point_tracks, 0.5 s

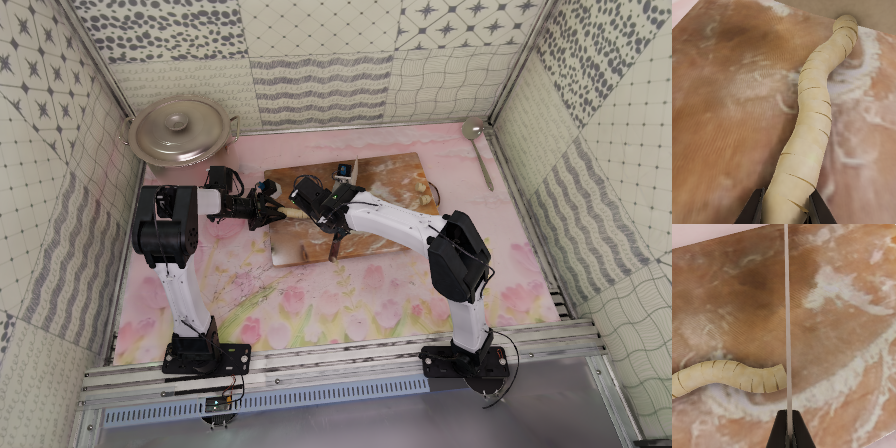R 22 -35 971, 18 -14 97, 98 15 -16, 3. L -157 -34 1073, 84 7 54, 25 83 -49, 26. Camera 944, 2 -51 -86
0: (336.3, 215.9, 0.854)
1: (340.2, 209.8, 0.973)
2: (349.1, 211.1, 0.969)
10: (239.0, 208.1, 1.008)
11: (282.0, 218.8, 1.062)
12: (279.1, 205.4, 1.084)

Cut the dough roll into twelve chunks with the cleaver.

0: (335.1, 214.7, 0.849)
1: (337.7, 208.2, 0.968)
2: (345.4, 209.5, 0.965)
10: (238.8, 208.1, 1.008)
11: (281.7, 218.6, 1.062)
12: (278.8, 205.4, 1.084)
